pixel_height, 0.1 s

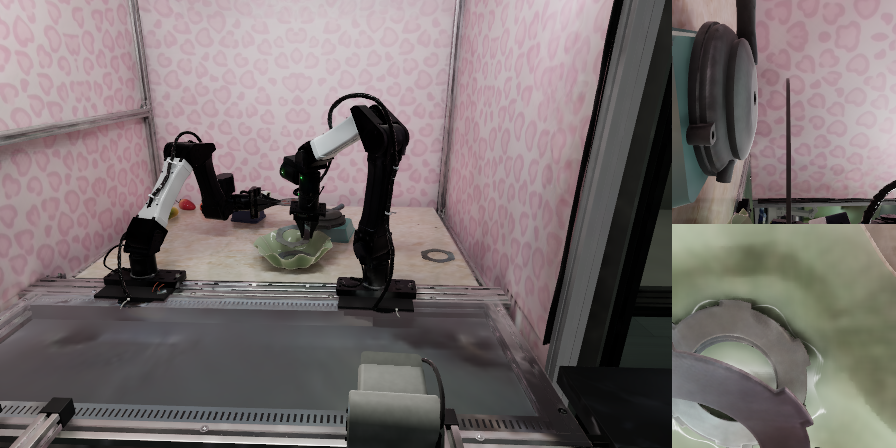R -85 448 1197, -8 98 18, 100 8 1, 19. L -202 423 1438, 100 -2 -5, -2 -100 2, 2. Camera 536, 0 33 94, 100 0 0

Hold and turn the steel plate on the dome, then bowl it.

R307234087500500500489 L277202112500500500498
